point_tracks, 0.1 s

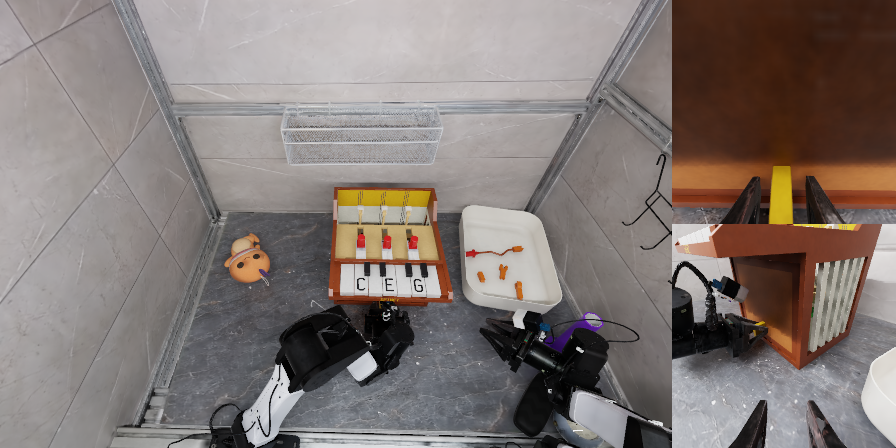R 364 247 773, -73 -38 57, 68 -54 50, 30. L 130 216 919, 5 -57 82, 100 1 -5, 33. Camera 877, -2 -68 -73
0: (543.9, 358.7, 0.704)
1: (484.1, 335.2, 0.761)
2: (493.3, 320.6, 0.786)
10: (385.0, 336.9, 0.821)
11: (391.3, 300.7, 0.918)
12: (372.4, 300.3, 0.921)

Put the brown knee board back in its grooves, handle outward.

0: (544.0, 358.7, 0.704)
1: (484.1, 335.2, 0.761)
2: (493.3, 320.5, 0.786)
10: (384.8, 337.5, 0.822)
11: (391.2, 301.5, 0.920)
12: (371.9, 301.0, 0.922)
